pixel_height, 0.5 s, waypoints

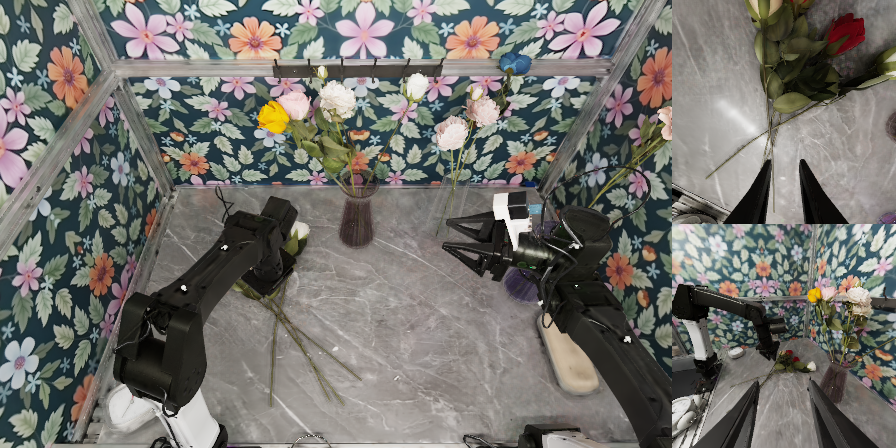R 197 534 412, -95 1 31, 31 2 95, 50. L -142 764 455, -3 99 17, 62 -11 77, 29. Camera 886, 0 77 63, 100 0 0

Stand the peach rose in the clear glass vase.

R453235352500500500499 L268291117482494498501
